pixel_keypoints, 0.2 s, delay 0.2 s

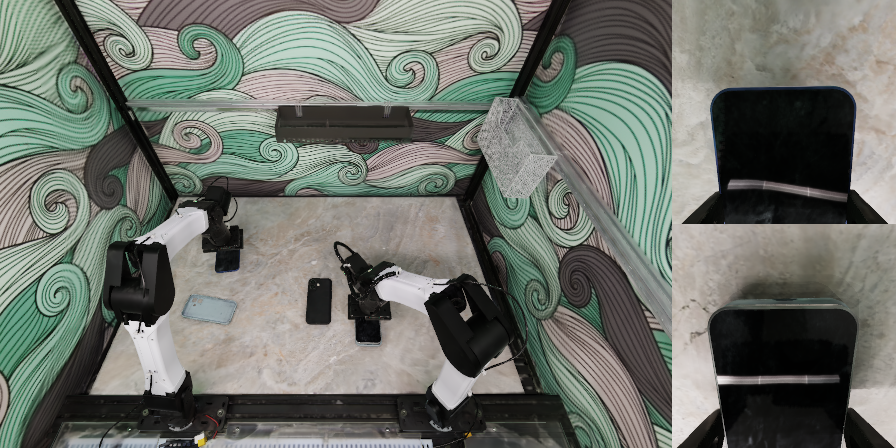R 89 259 899, 0 55 83, 100 1 -1, 71. L -336 73 976, -8 41 91, 99 -10 13, 71. Camera 883, 0 -65 -76

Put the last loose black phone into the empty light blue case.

R535613500518634500544635500 L381529457399544468375560450
